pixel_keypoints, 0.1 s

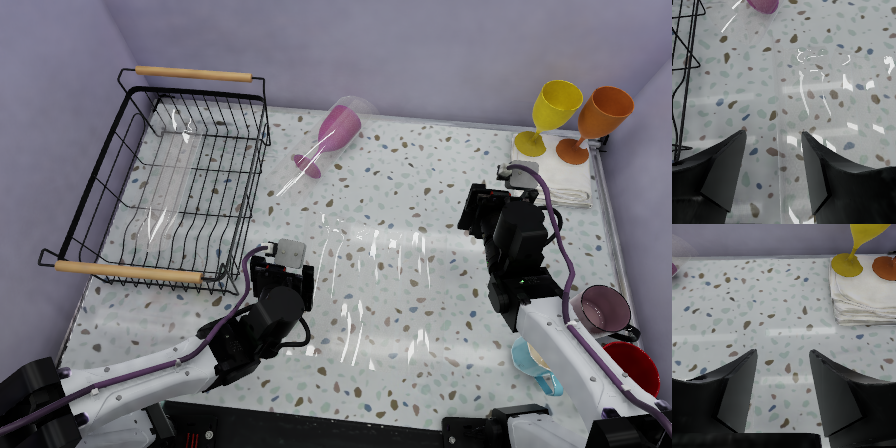R 279 -43 803, 12 -70 71, 99 11 -6, 56. L -85 90 813, 16 -63 76, 98 17 -7, 56. Camera 867, 0 -44 -90

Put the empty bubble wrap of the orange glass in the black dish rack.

R645549492618481501656486501 L438646500476576500435565500
